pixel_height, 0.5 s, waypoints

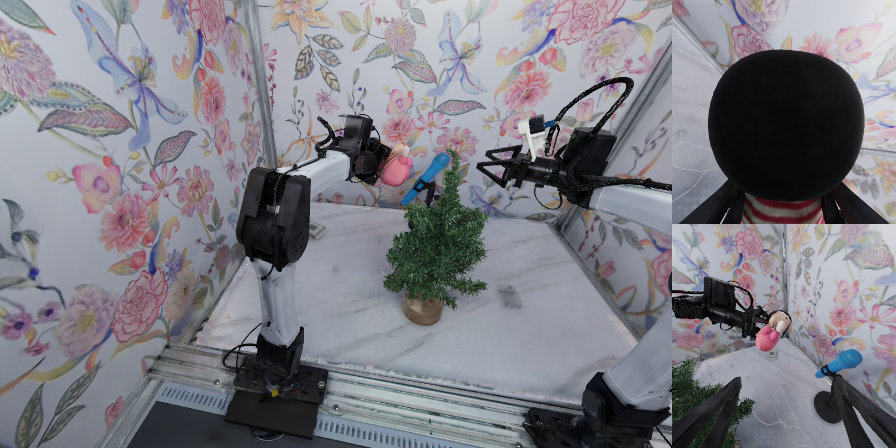R 372 280 645, -81 3 59, 59 4 81, 94. L 132 335 748, 54 37 75, 39 -91 16, 64. Camera 653, 0 59 80, 100 0 0

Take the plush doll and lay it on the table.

R478159381503508500500 L409147368510519468460
